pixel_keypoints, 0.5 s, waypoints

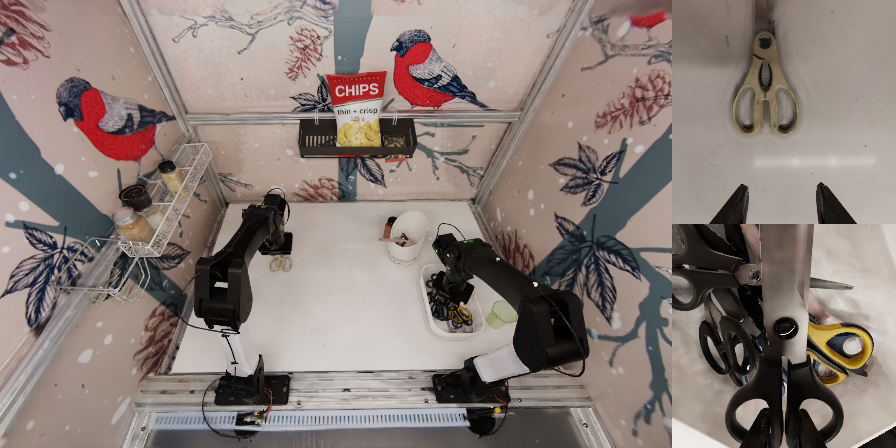R 348 240 843, 12 70 70, 79 36 -50, 15. L -188 98 923, 0 49 87, 100 -1 0, 41. Camera 883, 0 -65 -76

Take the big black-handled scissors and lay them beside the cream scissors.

R620583483610614479616618487 L438519500452543500437543500
